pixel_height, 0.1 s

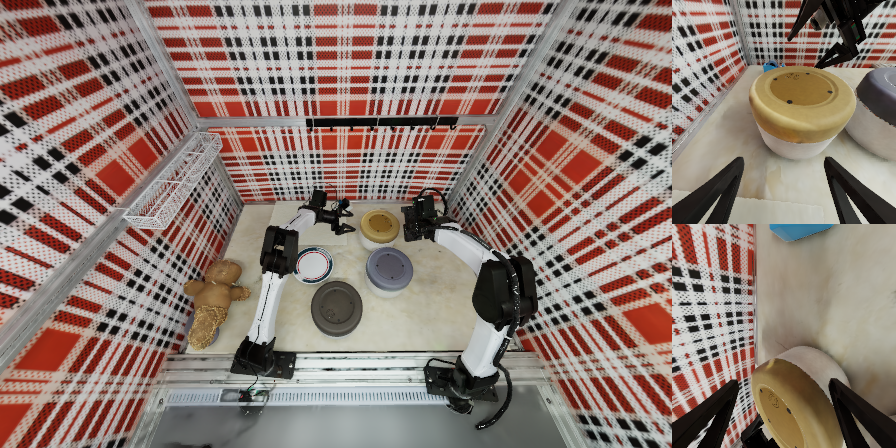R 293 655 548, -1 74 67, 13 67 -73, 92. L 66 695 587, 93 37 4, 5 0 -100, 85. Camera 796, 0 77 64, 100 1 0

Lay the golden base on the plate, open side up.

R406222141501500501501 L352222102501501499502
